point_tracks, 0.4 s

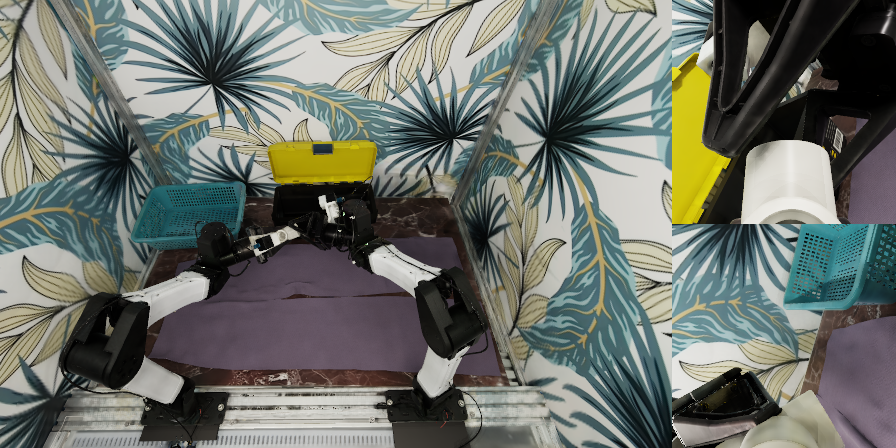R -104 15 818, -94 -11 32, 26 38 89, 74. L -143 30 821, 86 -33 40, 33 94 6, 37. Camera 891, 1 -63 -77
0: (339.4, 234.8, 0.779)
1: (291.7, 222.7, 0.776)
2: (304.3, 235.2, 0.859)
10: (241.4, 250.4, 0.773)
11: (287.7, 244.4, 0.823)
12: (280.6, 225.0, 0.819)

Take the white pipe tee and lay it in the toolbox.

0: (338.8, 234.9, 0.779)
1: (291.3, 223.1, 0.778)
2: (303.4, 235.1, 0.857)
10: (241.4, 250.3, 0.773)
11: (287.3, 243.4, 0.822)
12: (281.0, 225.9, 0.819)
